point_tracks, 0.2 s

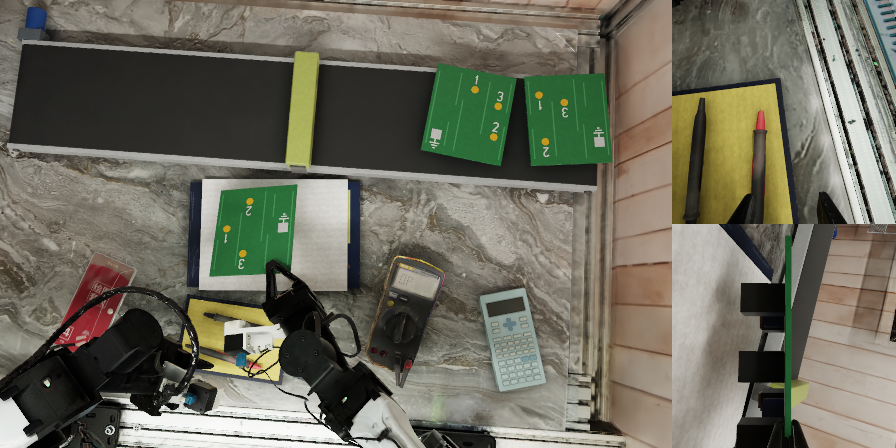R -93 68 861, -46 -75 47, -24 -41 -88, 3. L -203 232 867, 61 27 74, -28 95 -11, 34. Camera 981, -1 -11 -99
0: (309.5, 336.3, 0.804)
1: (276.6, 271.7, 0.871)
2: (271.6, 266.5, 0.851)
10: (131.9, 371.4, 0.778)
11: (196.2, 395.1, 0.864)
12: (207.1, 359.8, 0.870)

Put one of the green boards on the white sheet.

0: (304.2, 329.0, 0.801)
1: (272.9, 263.2, 0.866)
2: (268.9, 258.3, 0.849)
10: (131.8, 371.5, 0.778)
11: (196.1, 395.1, 0.864)
12: (207.0, 359.9, 0.870)
